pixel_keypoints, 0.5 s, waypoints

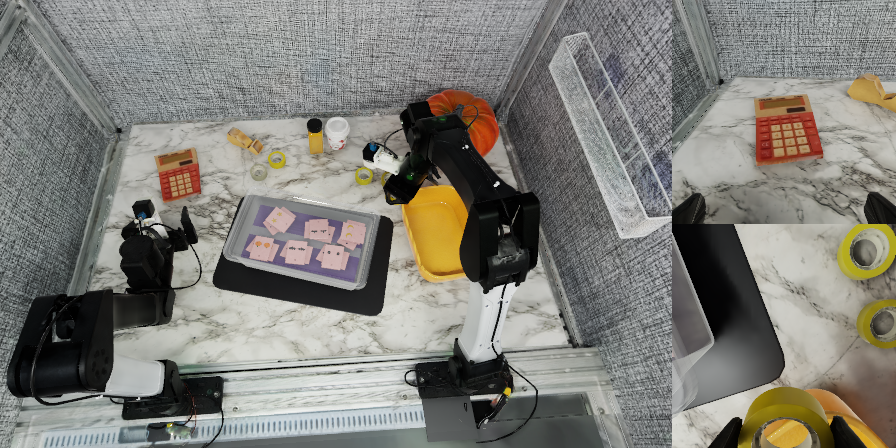R 142 -75 921, -23 38 89, 51 -73 45, 48. L -393 -21 886, -20 -75 64, 98 -15 13, 93. Camera 889, 0 -48 -88

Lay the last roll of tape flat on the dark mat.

R554408571532450575548432562 L324549500
